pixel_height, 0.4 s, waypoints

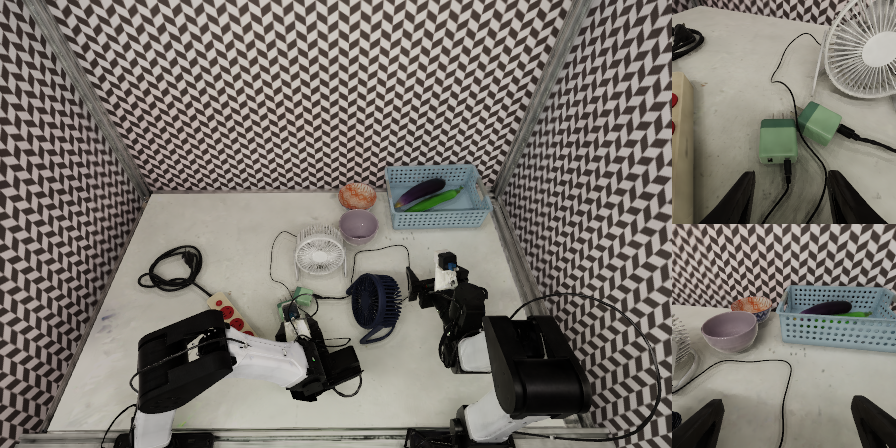R 214 758 482, -20 20 96, 98 0 20, 95. L -107 822 370, -29 42 86, 94 -4 33, 54. Camera 875, -1 77 64, 100 1 0

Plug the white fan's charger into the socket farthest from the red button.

R428268118 L293324056502500507499
